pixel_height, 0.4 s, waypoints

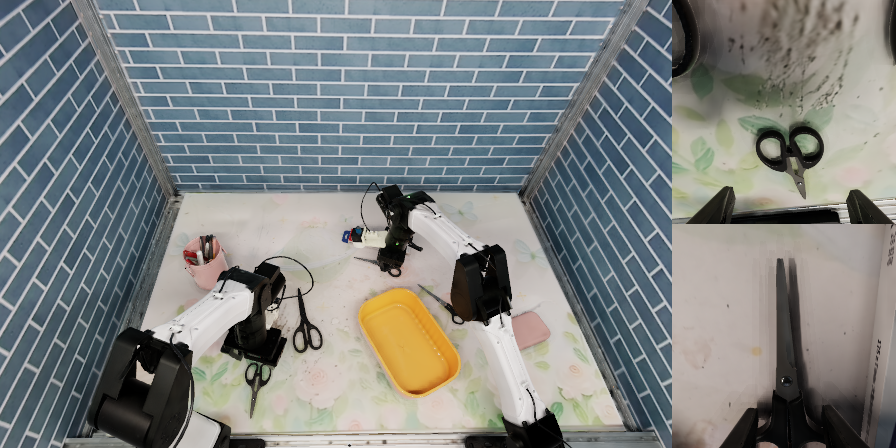R 154 868 587, -15 99 2, 26 2 96, 38. L -160 825 296, -4 98 -18, 97 -1 -25, 70. Camera 887, 1 77 64, 100 -2 0

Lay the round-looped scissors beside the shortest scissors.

R384263010501499500499 L256360061500500500501
